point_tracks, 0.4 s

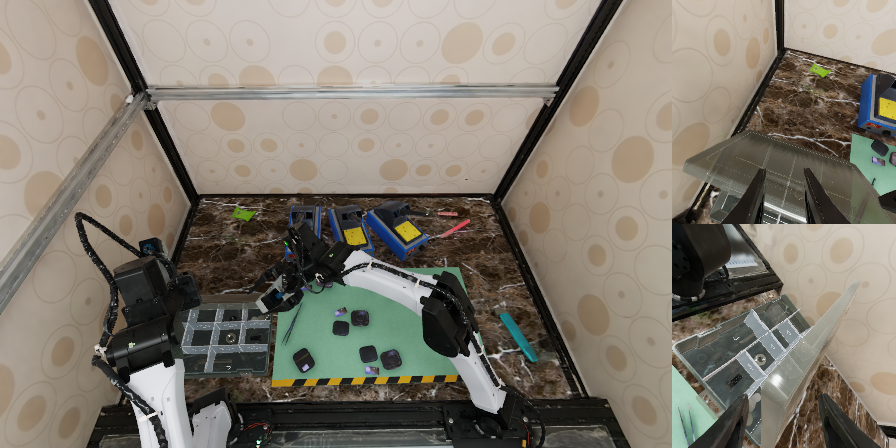R -180 182 772, -82 55 16, -57 -82 -6, 54. L -335 122 682, -28 -19 94, 94 -27 23, 27. Camera 898, 1 -63 -77
0: (300.7, 273.8, 0.753)
1: (269.3, 312.9, 0.774)
2: (251.3, 287.9, 0.770)
10: (164.6, 306.1, 0.569)
11: (188.6, 278.4, 0.687)
12: (164.9, 285.4, 0.677)

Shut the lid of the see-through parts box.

0: (289.8, 314.6, 0.730)
1: (280.8, 344.0, 0.806)
2: (254.7, 329.9, 0.792)
10: (164.6, 306.0, 0.569)
11: (188.2, 278.4, 0.687)
12: (165.2, 285.2, 0.677)
